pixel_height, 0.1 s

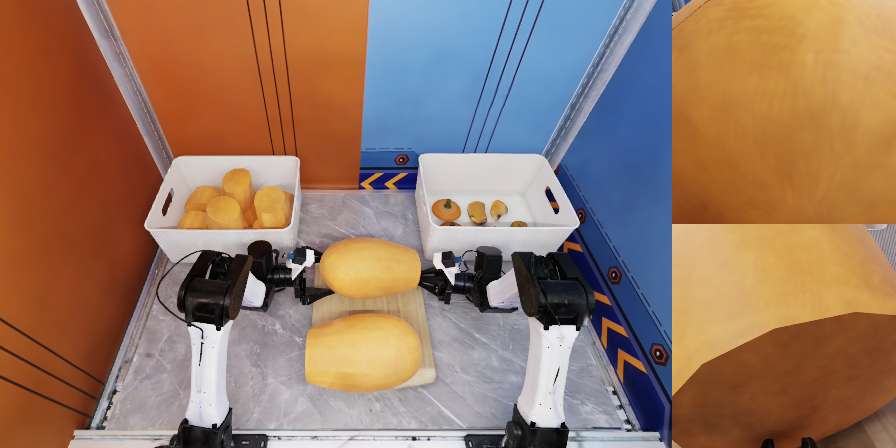R 208 837 526, -97 13 22, 22 -1 97, 14. L -23 806 518, 100 5 5, 5 10 -99, 93. Camera 873, 0 76 65, 100 1 0

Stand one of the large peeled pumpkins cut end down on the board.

R418278036499501500499 L331272085510503498500
